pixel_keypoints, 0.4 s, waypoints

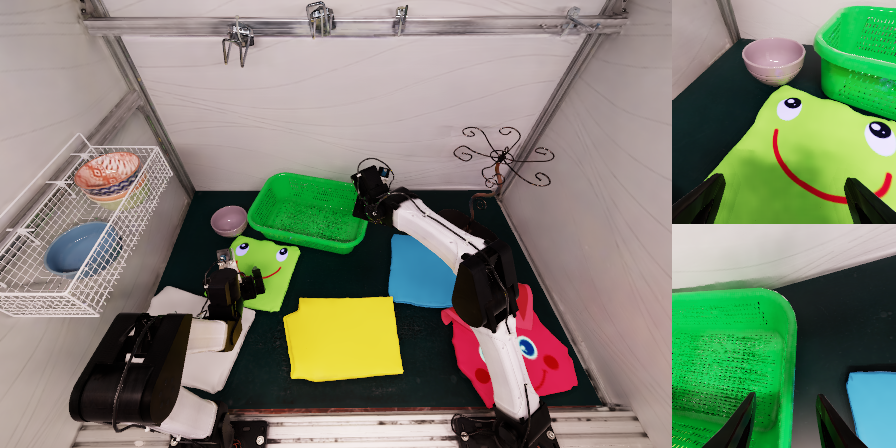R 100 -43 883, 0 -4 100, 97 26 1, 52. L -274 139 828, -19 -36 91, 98 -17 14, 94. Camera 793, 0 -64 -77

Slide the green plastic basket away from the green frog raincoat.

R532474507520474508540482504
